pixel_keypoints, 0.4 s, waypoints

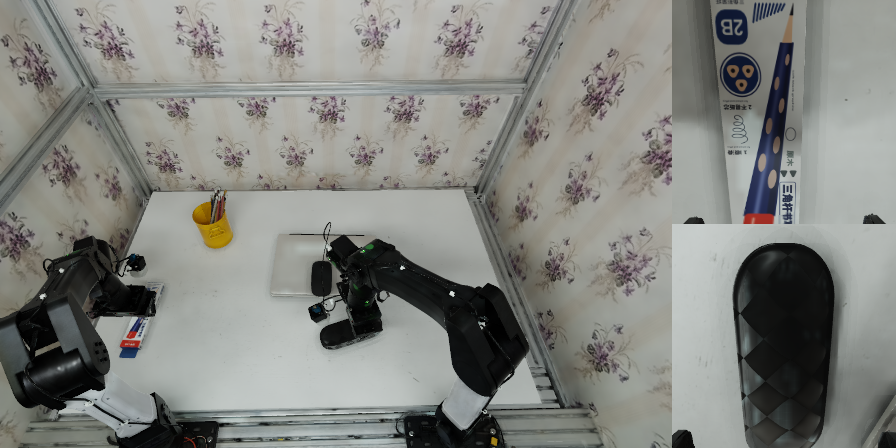R 46 224 839, -9 66 75, -31 -73 61, 87. L -495 219 869, -1 57 82, 100 2 0, 71. Camera 876, 1 -64 -77

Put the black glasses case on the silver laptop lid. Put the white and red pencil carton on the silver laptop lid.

R526601500528673497512609502 L271601497315627501282626503
